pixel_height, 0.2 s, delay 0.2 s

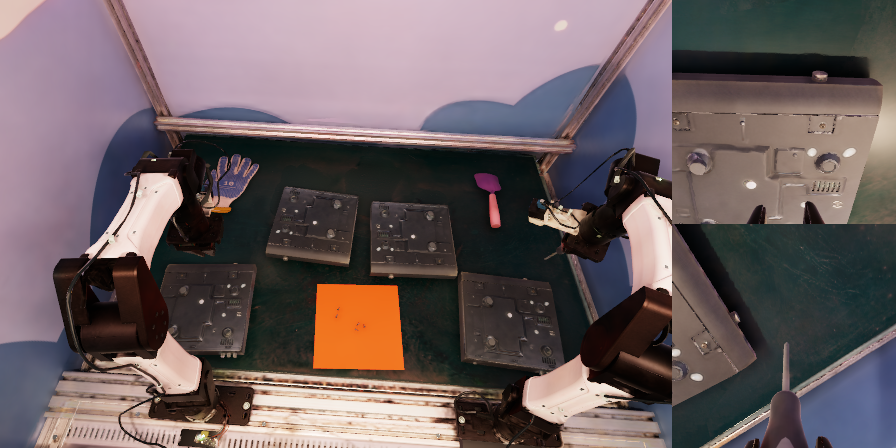R 500 661 387, 10 97 22, 52 -24 82, 26. L -269 710 392, 1 100 -2, 100 -1 5, 19. Camera 851, 1 84 55, 100 -2 0

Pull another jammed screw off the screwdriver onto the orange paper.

R567230189519560513474 L207251141500500500501
